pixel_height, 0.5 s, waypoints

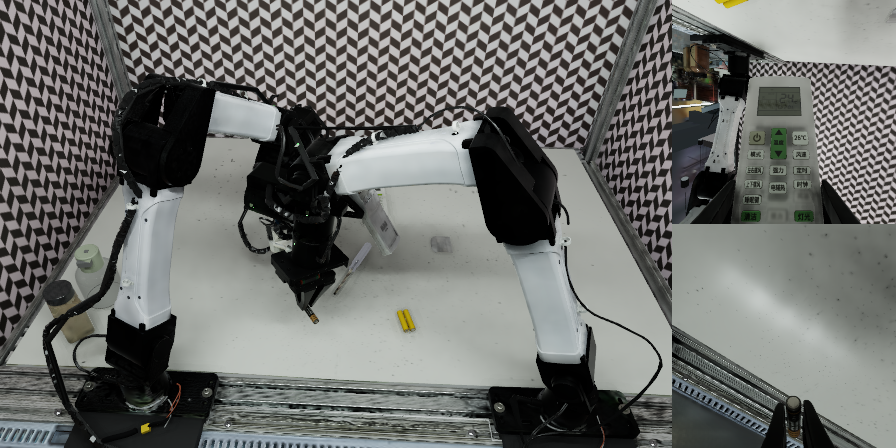R -46 617 523, -11 99 -10, 82 15 55, 9. L 48 538 669, 86 26 -44, 43 10 90, 53. Camera 707, 0 66 75, 100 0 0

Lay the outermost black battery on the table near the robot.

R309315043502484480498 L364204169500500500459
